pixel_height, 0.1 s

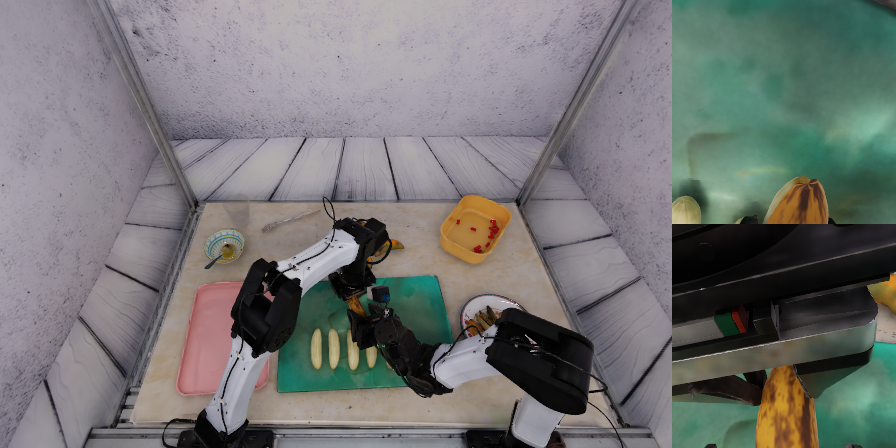R 55 795 416, -44 36 82, 90 23 38, 52. L 33 805 463, 0 100 0, 91 1 43, 23. Camera 888, -1 75 66, 100 1 0

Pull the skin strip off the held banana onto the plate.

R361311089501500498499 L351296083500500500499
